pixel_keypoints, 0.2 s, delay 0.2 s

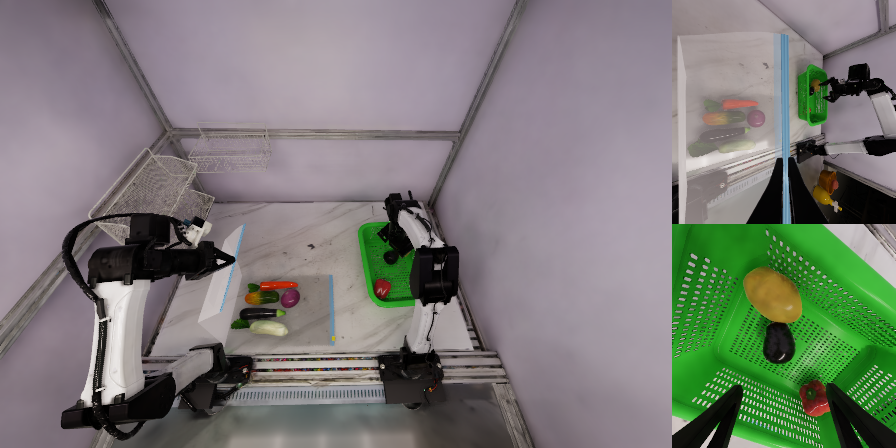R 227 92 936, 11 57 81, 60 61 -51, 85. L -282 96 635, 58 10 81, 76 -43 -49, 3. Camera 911, 2 -63 -78

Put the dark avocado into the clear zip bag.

R560514528546524528567554523 L344557496395554499393557493
